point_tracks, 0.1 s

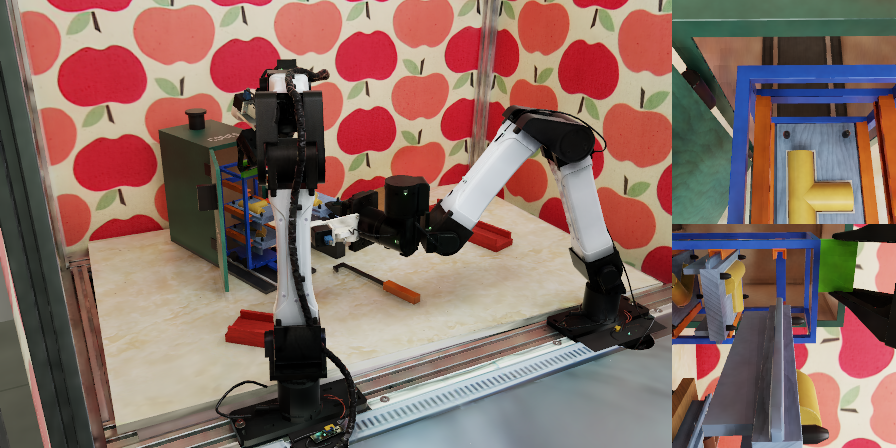R -7 -28 1176, -70 -27 66, -2 -92 -40, 14. L -169 -120 1247, -50 45 74, 71 -28 65, 46. Camera 632, 0 -92 -40
0: (379.4, 226.8, 1.097)
1: (332.3, 217.5, 1.183)
2: (331.8, 200.9, 1.169)
10: (277.5, 130.1, 1.158)
11: (264.6, 160.5, 1.268)
12: (238.3, 167.5, 1.225)

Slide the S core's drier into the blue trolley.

0: (373.9, 226.2, 1.094)
1: (327.0, 212.7, 1.177)
2: (326.9, 202.8, 1.169)
10: (278.2, 130.0, 1.155)
11: (262.8, 161.6, 1.260)
12: (242.8, 167.1, 1.227)
